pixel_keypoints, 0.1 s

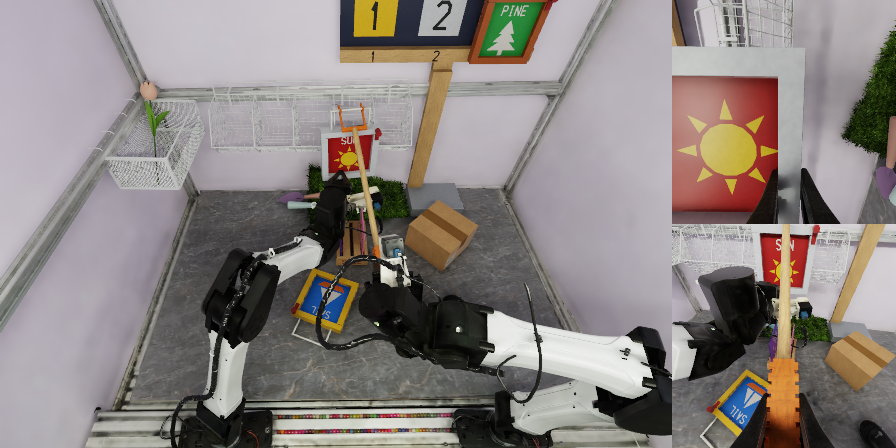R 90 81 657, -14 -52 84, 99 -14 8, 21. L 12 -126 900, 11 -77 63, -1 64 77, 16. Camera 877, 0 -63 -77

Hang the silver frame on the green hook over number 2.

R563628500540563501550560499 L500480501504446518505415483
